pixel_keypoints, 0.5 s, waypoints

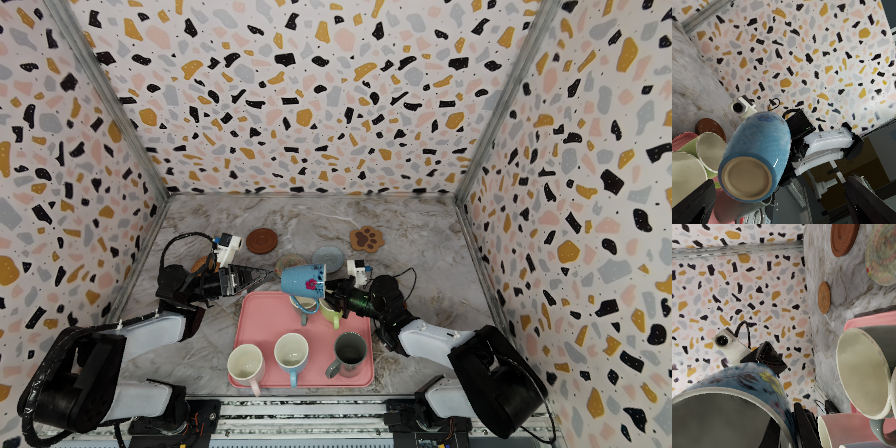R -43 160 790, -91 -25 32, 4 72 69, 9. L -168 119 732, 98 -20 6, 3 -18 -98, 92. Camera 886, 2 -65 -76

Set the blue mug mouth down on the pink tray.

R528611481483581473483587468 L381588502426571502435573502
